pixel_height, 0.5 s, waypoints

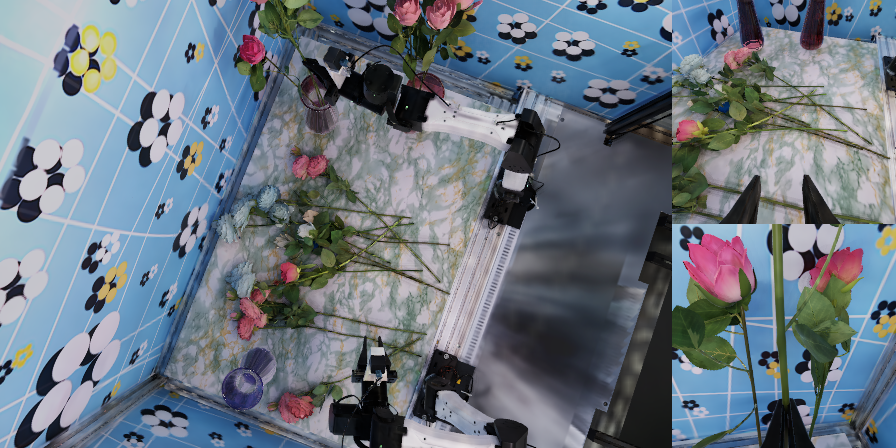R -60 856 403, -87 6 48, 48 -6 88, 2. L 87 990 -221, 1 47 88, 100 0 -2, 29. Camera 1210, 0 100 6, 100 0 0

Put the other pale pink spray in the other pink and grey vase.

R312074303495500496498 L373342220500500500501
